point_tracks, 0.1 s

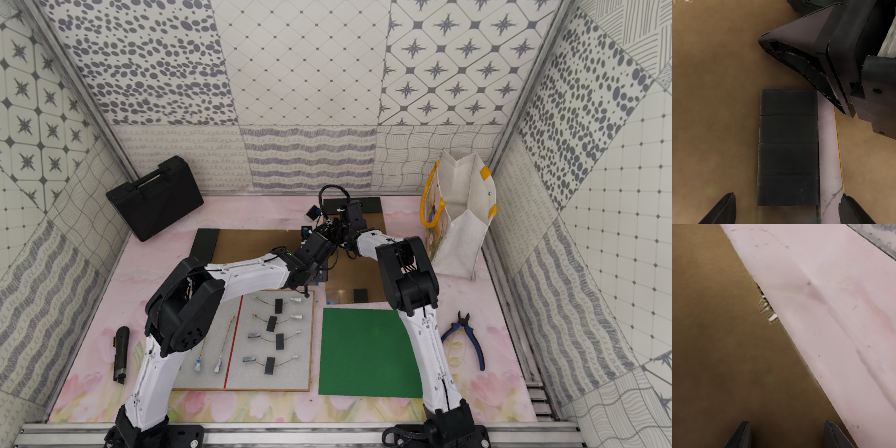R -69 39 1106, -74 3 67, 46 -70 55, 42. L -73 124 1009, 4 5 100, 100 -1 -4, 58. Camera 896, 0 -63 -77
0: (342.9, 236.3, 1.026)
1: (309.0, 243.8, 1.090)
2: (318.7, 229.7, 1.123)
10: (305.2, 271.2, 0.889)
11: (324.1, 267.6, 1.007)
12: (296.7, 267.7, 1.010)

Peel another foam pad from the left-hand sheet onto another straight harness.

0: (343.3, 239.4, 1.032)
1: (310.0, 247.5, 1.097)
2: (319.9, 233.7, 1.131)
10: (308.2, 273.6, 0.898)
11: (325.1, 270.0, 1.018)
12: (297.6, 270.1, 1.018)
